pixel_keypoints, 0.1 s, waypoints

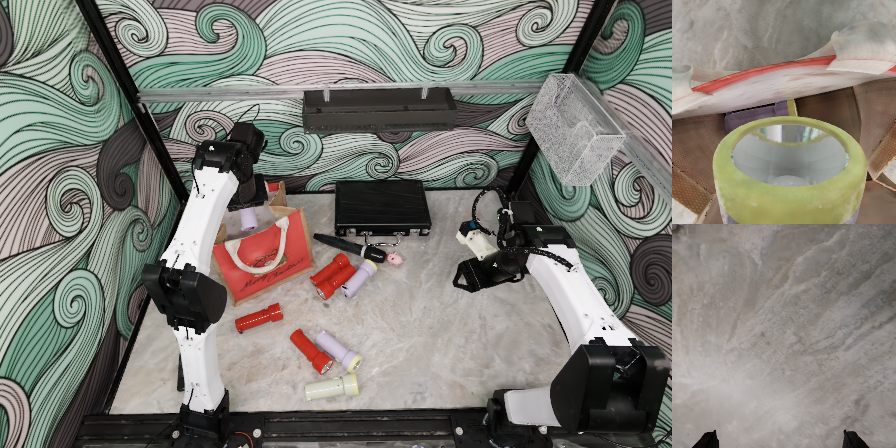R 305 128 820, -27 40 88, 91 -18 36, 58. L -220 -51 862, -17 26 95, 95 -21 23, 35. Camera 879, -3 -66 -75

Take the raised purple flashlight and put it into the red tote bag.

R666559500617590499645576502 L410461566421483554406483561
